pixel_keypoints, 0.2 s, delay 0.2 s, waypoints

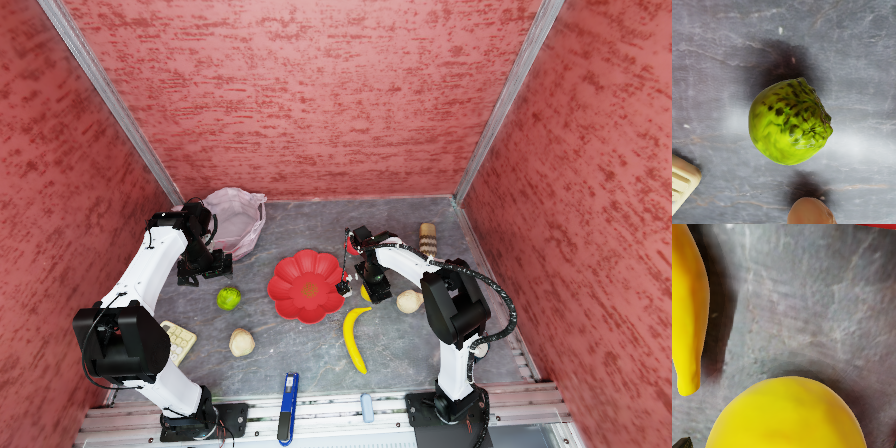R 112 207 888, 1 63 78, -36 -72 59, 85. L -342 154 777, 0 63 77, 97 -20 16, 89. Camera 865, 0 -62 -78

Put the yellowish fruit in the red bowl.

R538570506542621503527575508 L362546500399575500356590498
